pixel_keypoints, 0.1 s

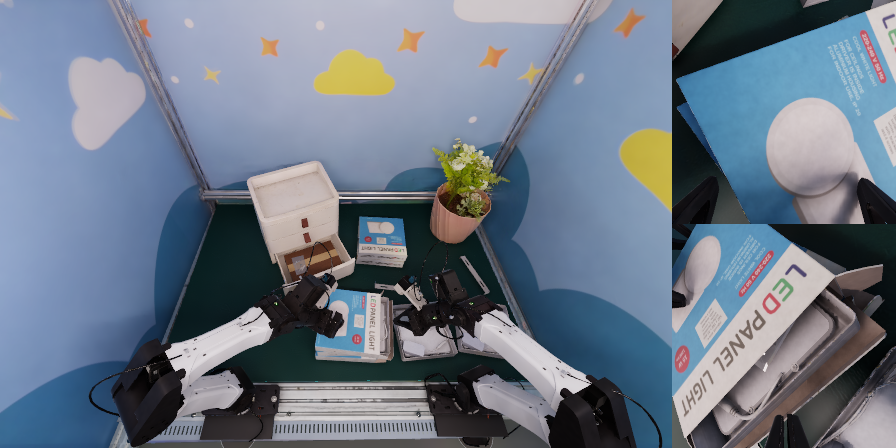R 179 279 793, -69 37 63, 63 -13 77, 4. L -24 268 805, 47 30 83, 80 25 -54, 92. Camera 897, 1 -65 -76

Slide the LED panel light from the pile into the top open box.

R599636513559648504560644497 L466642513504660514471633513
